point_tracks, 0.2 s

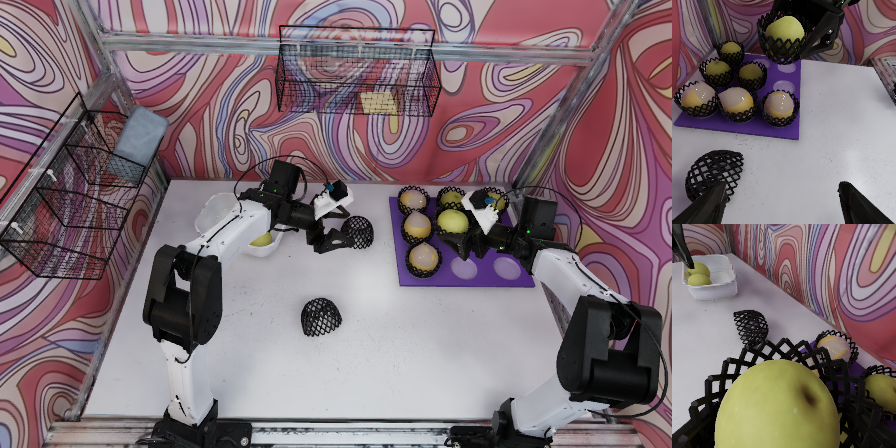R 281 2 886, -68 -24 69, 64 -64 42, 89. L 24 9 861, 88 24 40, 10 75 -66, 79. Camera 886, 3 -62 -78
0: (505.6, 238.6, 0.804)
1: (442.9, 240.2, 0.864)
2: (466.6, 210.6, 0.909)
10: (297.9, 214.9, 0.812)
11: (348.9, 245.0, 0.828)
12: (343.8, 212.3, 0.893)

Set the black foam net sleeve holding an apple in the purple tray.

0: (515.9, 239.7, 0.810)
1: (456.7, 234.2, 0.889)
2: (483.7, 211.9, 0.920)
10: (292.5, 212.7, 0.793)
11: (344.7, 243.4, 0.812)
12: (339.6, 208.9, 0.875)
